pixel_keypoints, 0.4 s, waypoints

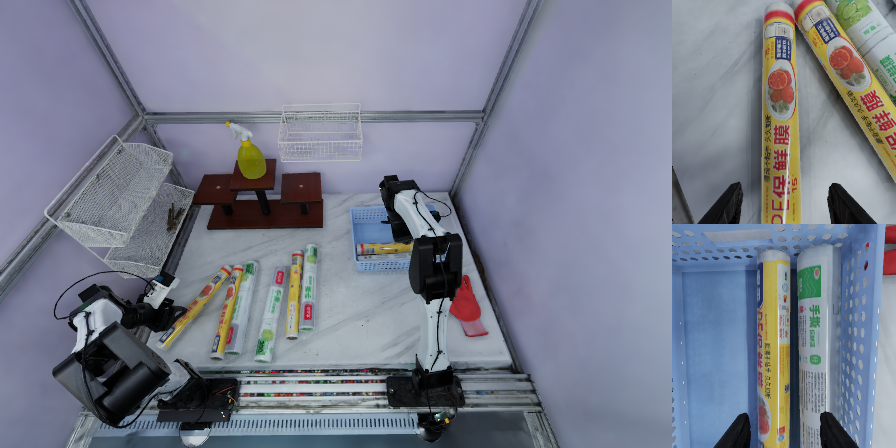R 234 39 934, 36 50 79, 4 84 -54, 42. L -470 245 818, 30 11 95, 88 35 -32, 56. Camera 884, -1 -63 -78

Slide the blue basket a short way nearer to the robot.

R591515467587534471590556474 L302636500350632502334617498
